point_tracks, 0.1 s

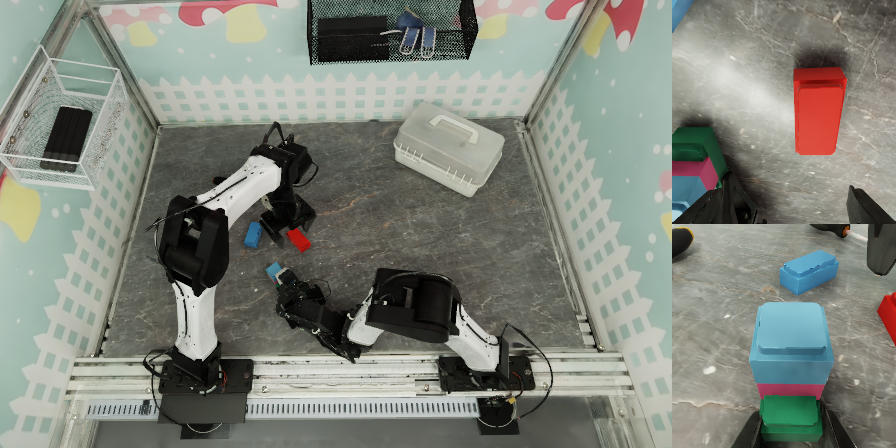R -121 154 995, -59 -44 68, 76 -57 30, 31. L -105 27 993, 9 62 78, 79 -52 33, 69. Camera 948, -2 -50 -86
0: (313.6, 316.5, 0.914)
1: (277.6, 293.9, 0.987)
2: (294.3, 281.0, 1.002)
10: (283.2, 202.4, 0.900)
11: (307.5, 225.7, 1.008)
12: (277.3, 245.3, 0.979)

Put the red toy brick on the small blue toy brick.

0: (313.7, 316.4, 0.914)
1: (282.8, 289.9, 0.992)
2: (289.4, 284.8, 0.998)
10: (286.7, 201.7, 0.924)
11: (310.5, 223.0, 1.034)
12: (281.5, 242.8, 1.006)
